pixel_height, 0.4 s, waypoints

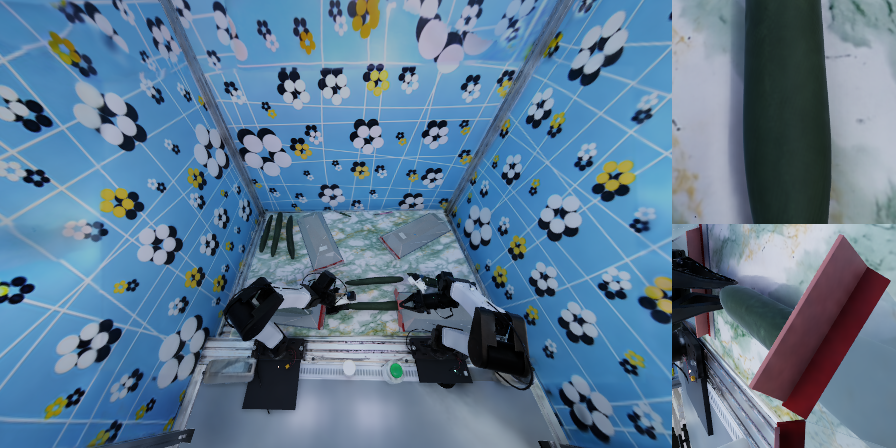R 236 831 273, -85 53 6, 53 85 -1, 1. L 10 901 294, 69 72 -3, -5 0 -100, 20. Camera 915, -3 76 65, 100 4 0

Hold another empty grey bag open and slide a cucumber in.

R404305089502498508499 L360302043503498477497
